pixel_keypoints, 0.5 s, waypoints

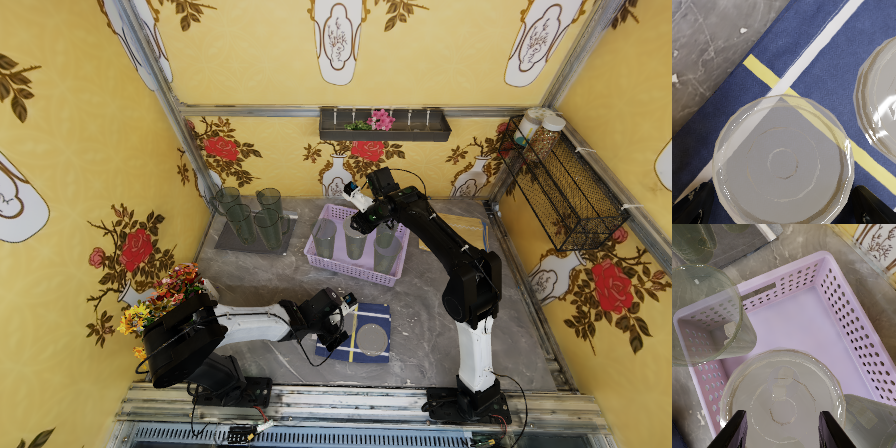R 71 -7 894, -41 22 88, 68 -57 46, 46. L 1 302 863, 44 33 84, 53 65 -54, 87. Camera 883, -1 -63 -78

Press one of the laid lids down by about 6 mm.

R543496527520521526531506521 L481646499509669503492629496
